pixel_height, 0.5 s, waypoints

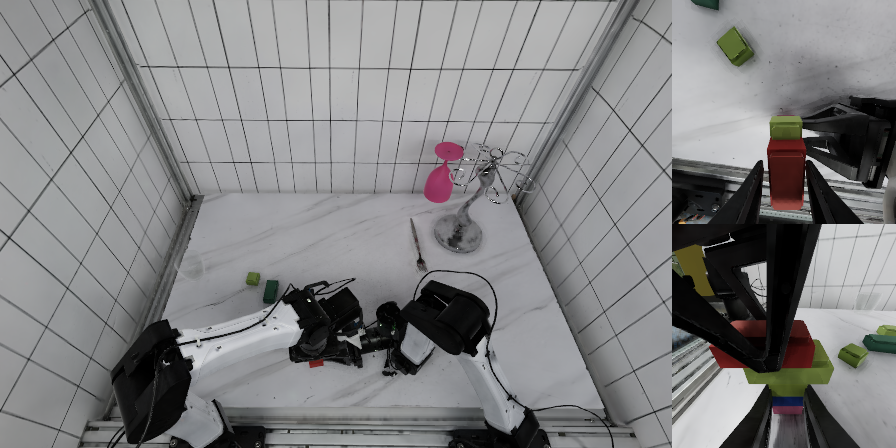R -34 853 315, -98 10 -18, -18 1 98, 31. L -52 798 297, -3 99 16, 99 0 17, 41. Camera 893, 0 76 64, 100 0 0

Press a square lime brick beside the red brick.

R323351040500500500469 L303325158502490499501
